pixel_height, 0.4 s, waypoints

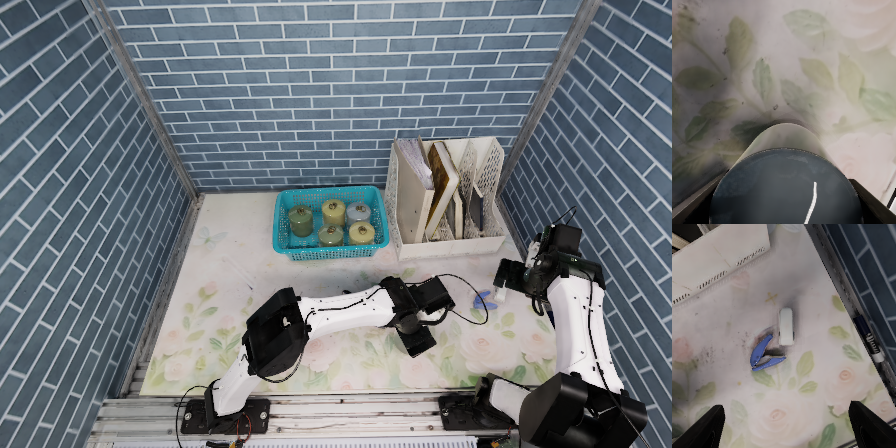R 439 710 375, 17 91 37, 91 0 -41, 90. L 182 811 303, 30 95 12, 37 0 -93, 81. Camera 883, -1 78 63, 100 2 0

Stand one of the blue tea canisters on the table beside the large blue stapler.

R520285173 L412331070500500501509
